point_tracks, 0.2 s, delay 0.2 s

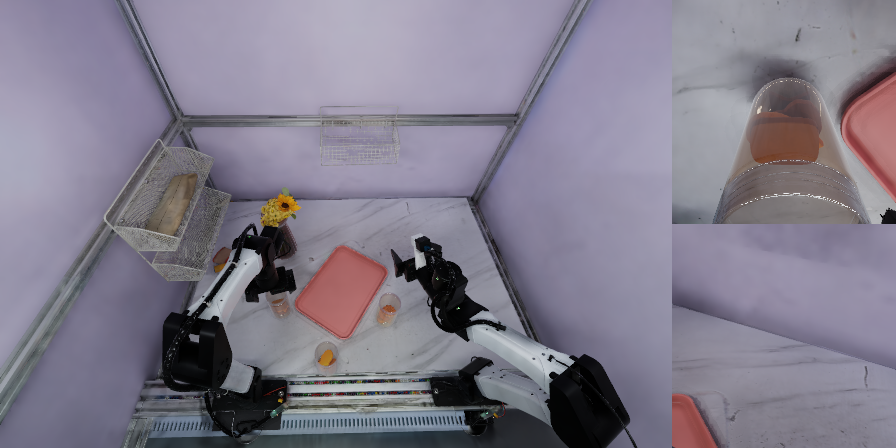R 216 71 821, -31 -64 71, 93 -34 10, 94. L -187 211 830, 1 64 77, 96 -22 17, 93. Camera 899, 0 -63 -78
0: (430.5, 279.1, 0.736)
1: (390.8, 254.6, 0.815)
2: (425.6, 241.1, 0.827)
10: (265.7, 274.1, 0.738)
11: (292.4, 289.2, 0.840)
12: (254.8, 299.1, 0.820)

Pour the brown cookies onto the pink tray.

0: (430.5, 279.1, 0.736)
1: (390.8, 254.6, 0.815)
2: (425.6, 241.2, 0.827)
10: (266.2, 273.6, 0.741)
11: (292.9, 288.7, 0.843)
12: (255.3, 298.7, 0.823)
